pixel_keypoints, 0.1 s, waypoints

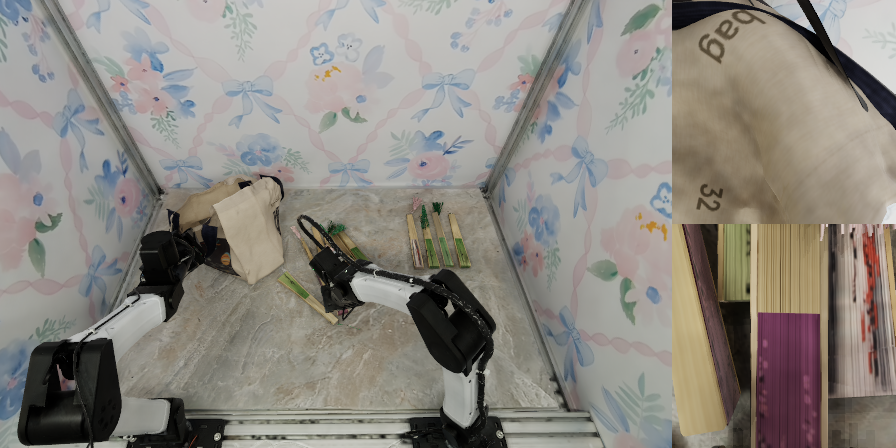R 11 205 950, -8 34 94, 97 -18 15, 51. L -374 24 894, -11 -52 85, -47 -72 -51, 7. Camera 889, 0 -63 -78

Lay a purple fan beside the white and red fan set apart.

R508602501492617501514609500 L341557499352509502357517498
